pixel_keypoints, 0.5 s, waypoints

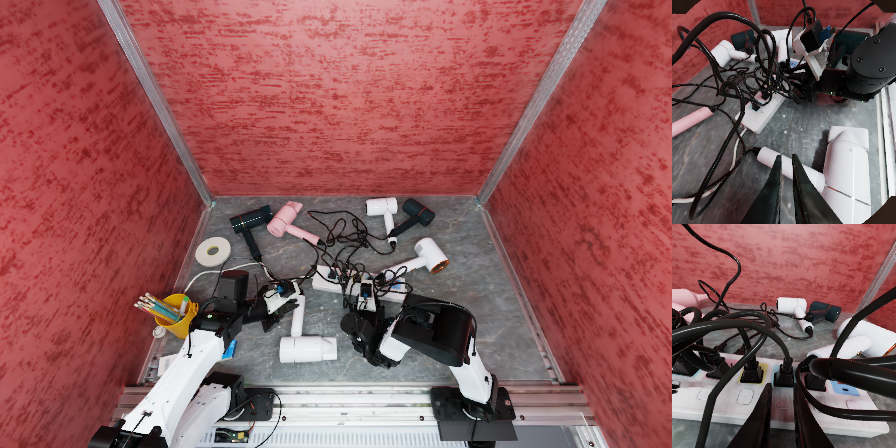R 103 202 887, 15 -67 73, 98 2 -19, 22. L -115 217 768, 74 5 68, 39 78 -49, 13. Camera 877, 0 -62 -78

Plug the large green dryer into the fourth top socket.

R530661469528604470538605472 L417629500460627500456611500
